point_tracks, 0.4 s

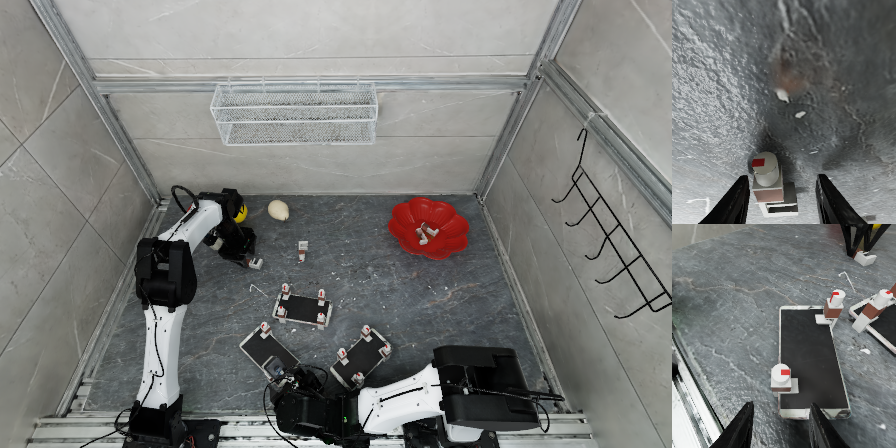R -126 352 755, -64 -8 77, 66 -58 49, 39. L -271 105 1036, 21 65 73, 30 -75 59, 45. Camera 879, 0 -65 -76
0: (311.0, 408.6, 0.663)
1: (269.8, 392.6, 0.741)
2: (289.4, 371.2, 0.769)
10: (230.6, 233.6, 0.948)
11: (252.3, 249.7, 1.055)
12: (242.7, 267.0, 1.017)

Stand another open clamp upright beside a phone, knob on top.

0: (311.0, 408.6, 0.663)
1: (269.7, 392.7, 0.740)
2: (289.5, 371.2, 0.770)
10: (228.4, 234.6, 0.948)
11: (250.3, 252.0, 1.052)
12: (240.9, 268.8, 1.013)
